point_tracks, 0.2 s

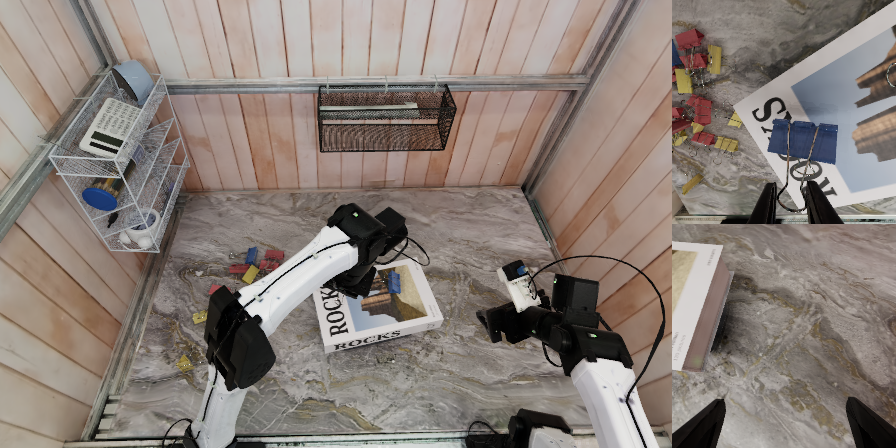R 350 180 805, -25 -4 97, 93 -28 23, 88. L 7 133 800, -18 46 87, 92 38 -1, 20. Camera 886, -1 -64 -77
0: (543.8, 324.7, 0.689)
1: (478.4, 316.5, 0.792)
2: (520.7, 300.0, 0.817)
10: (351.8, 266.2, 0.696)
11: (348.1, 290.4, 0.800)
12: (330.8, 283.2, 0.800)

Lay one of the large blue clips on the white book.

0: (543.8, 324.7, 0.689)
1: (478.4, 316.4, 0.792)
2: (520.8, 299.9, 0.817)
10: (369.3, 273.2, 0.681)
11: (362.2, 293.6, 0.787)
12: (351.5, 286.8, 0.790)
